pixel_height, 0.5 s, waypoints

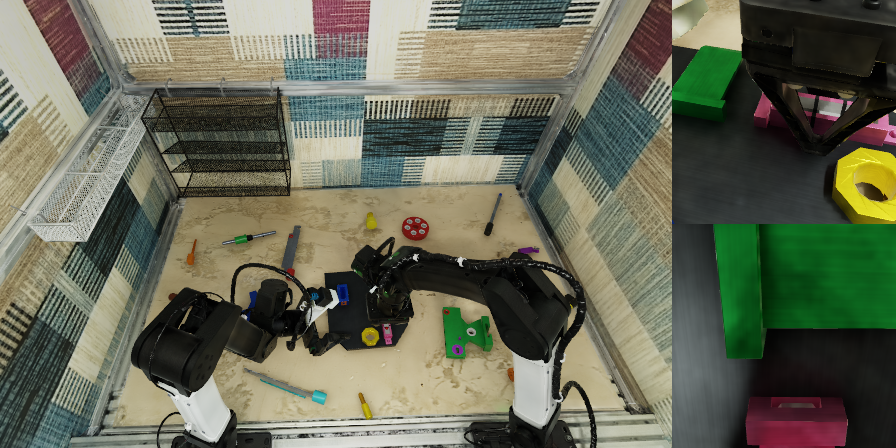R 111 844 416, -2 100 3, 100 2 8, 40. L -3 811 405, 90 36 26, 28 -1 -96, 94. Camera 872, -1 76 65, 100 1 0

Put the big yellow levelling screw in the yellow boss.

R386322030496500500501 L338319061500500500500
